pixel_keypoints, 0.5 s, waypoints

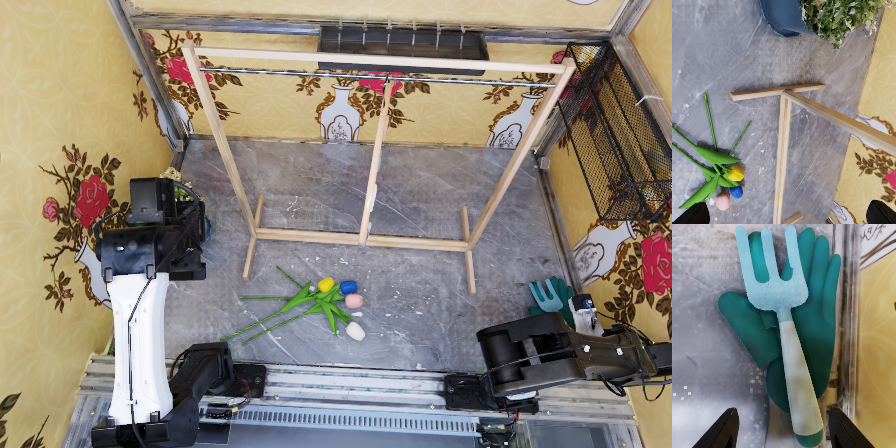R 536 258 908, 16 -2 99, 98 -14 -16, 56. L -265 30 780, 3 -1 100, -3 -100 -1, 92. Camera 981, 1 -53 -85

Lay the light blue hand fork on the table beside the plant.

R761715538724684532752671531
